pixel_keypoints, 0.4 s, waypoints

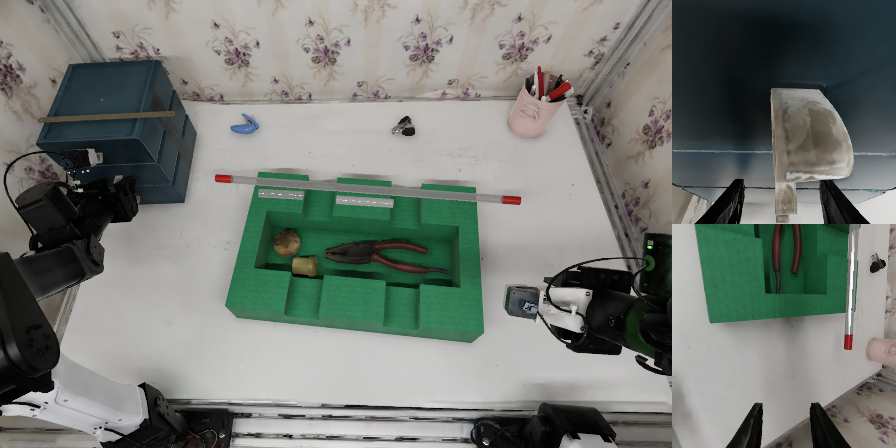R 299 98 551, -15 -6 99, 12 -99 -4, 32. L -434 -81 787, -3 -63 77, 100 -6 -2, 50. Camera 748, -4 -47 -88

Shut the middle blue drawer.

R789644500711635500716576500 L256499503302440503266444503
